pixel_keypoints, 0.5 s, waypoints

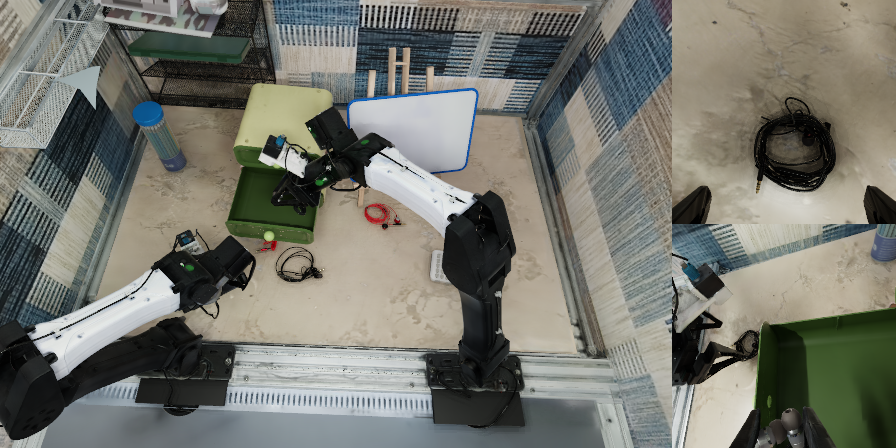R -119 -59 833, -81 35 47, 10 -71 70, 27. L -275 126 885, -24 7 97, 86 -44 25, 92. Camera 907, 1 -48 -88

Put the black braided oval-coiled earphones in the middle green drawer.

R484430537440475541443455534 L373579540404563535354599536
